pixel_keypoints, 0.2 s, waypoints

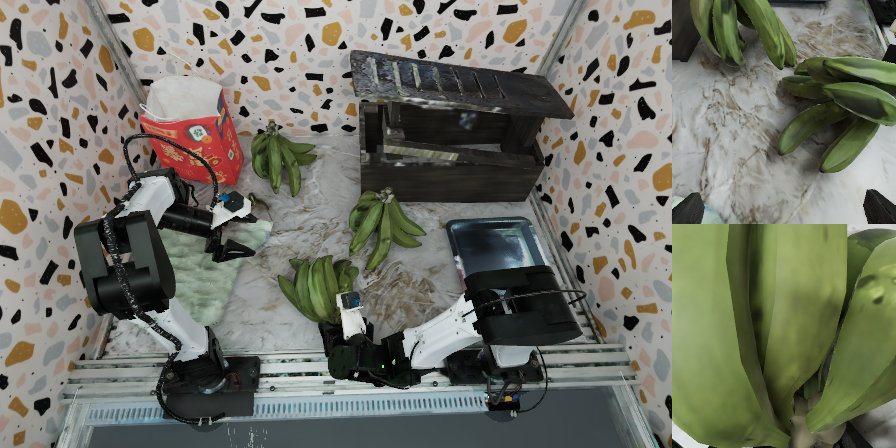R -8 227 831, -51 -26 82, 86 -14 49, 54. L -190 26 817, 84 26 47, 8 81 -59, 89. Camera 851, 0 -56 -83

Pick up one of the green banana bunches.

R527690505484656507509644503 L361497500414551497417487502
